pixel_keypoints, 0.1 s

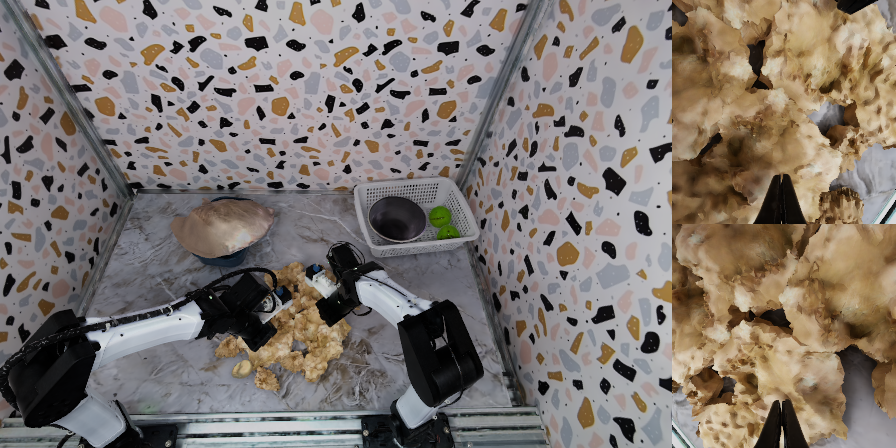R -30 235 916, -44 53 73, 68 -34 65, 0. L -163 270 880, 36 45 82, 66 50 -57, 0. Camera 930, 4 -63 -78

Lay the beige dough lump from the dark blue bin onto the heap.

R509608498484638495491629501 L407645498438665498433657498
